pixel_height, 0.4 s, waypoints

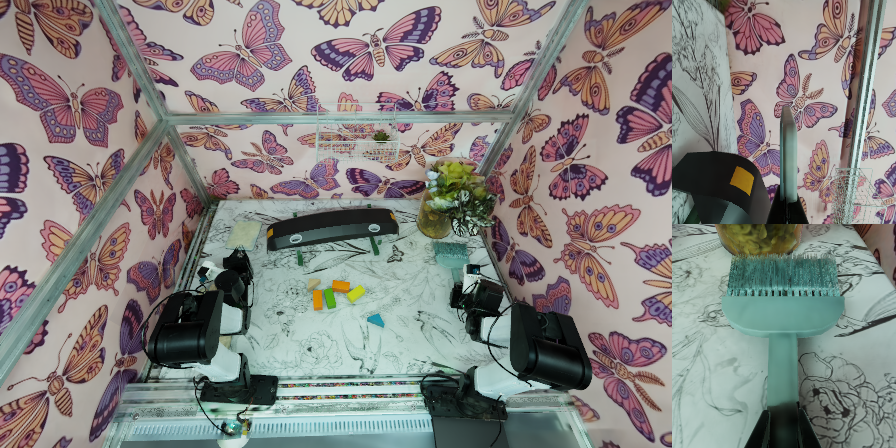R 423 856 431, 9 55 83, 100 -2 -9, 19. L -300 733 496, -18 2 98, 0 -100 2, 3. Camera 898, 1 77 63, 100 -1 0

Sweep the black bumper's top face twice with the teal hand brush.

R456287019507499502481 L240248165500500500497
